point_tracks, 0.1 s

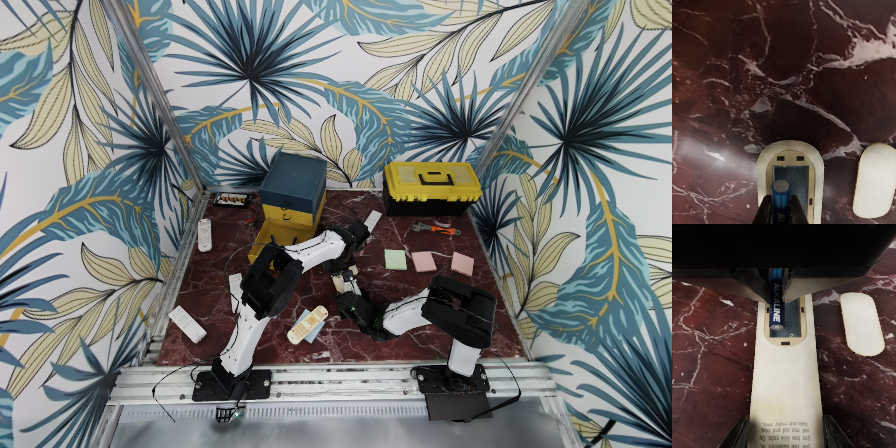R 31 229 938, -31 -24 92, 93 -27 24, 43. L -5 149 965, -13 41 90, 93 -27 25, 9. Camera 901, 5 -60 -80
0: (359.1, 311.3, 0.828)
1: (336.5, 295.5, 0.931)
2: (354.0, 289.3, 0.946)
10: (339.4, 256.5, 0.857)
11: (338.6, 265.8, 0.969)
12: (330.7, 268.4, 0.962)

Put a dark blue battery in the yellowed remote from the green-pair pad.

0: (359.1, 311.3, 0.828)
1: (342.6, 293.4, 0.936)
2: (348.1, 291.4, 0.941)
10: (339.3, 256.0, 0.852)
11: (337.8, 265.0, 0.965)
12: (331.5, 267.1, 0.959)
